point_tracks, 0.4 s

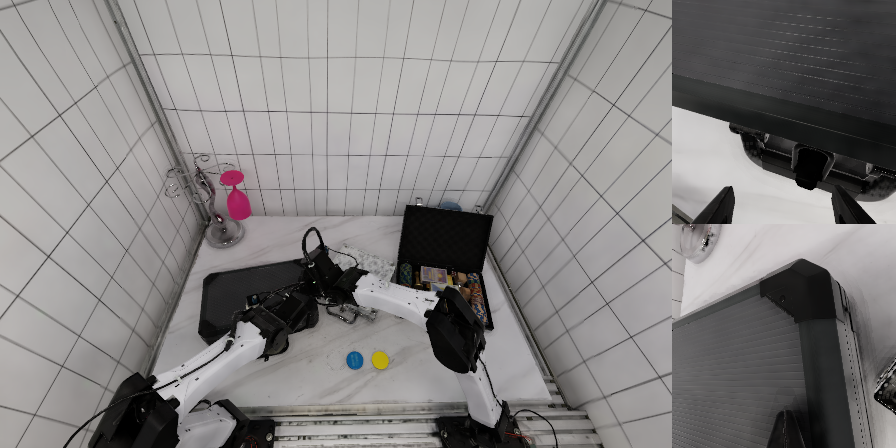R -99 182 871, -53 16 83, 83 31 47, 0. L -212 317 774, -41 36 84, 86 -16 49, 61. Camera 877, 2 -68 -73
0: (323.0, 284.7, 0.771)
1: (300.6, 283.3, 0.866)
2: (306.4, 284.7, 0.876)
10: (266.6, 340.4, 0.673)
11: (272.1, 336.0, 0.794)
12: (242.2, 346.9, 0.754)

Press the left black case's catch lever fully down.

0: (324.2, 289.6, 0.785)
1: (304.0, 290.2, 0.882)
2: (309.9, 291.5, 0.890)
10: (269.3, 340.7, 0.673)
11: (277.1, 336.2, 0.795)
12: (247.2, 347.5, 0.758)
